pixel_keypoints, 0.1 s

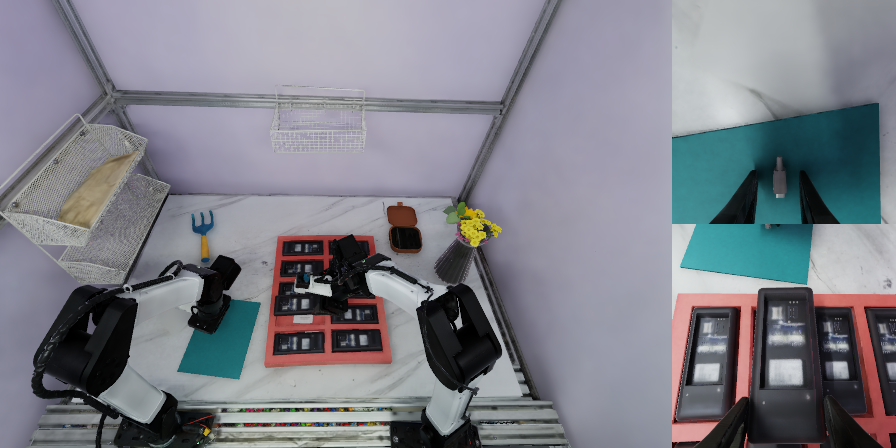R -53 208 842, -65 48 59, -3 -79 62, 55. L -342 268 863, -27 58 76, 26 -72 64, 31. Camera 862, 3 -65 -76

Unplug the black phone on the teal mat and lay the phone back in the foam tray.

R511597515482639513482608505 L375620500381631503370661497
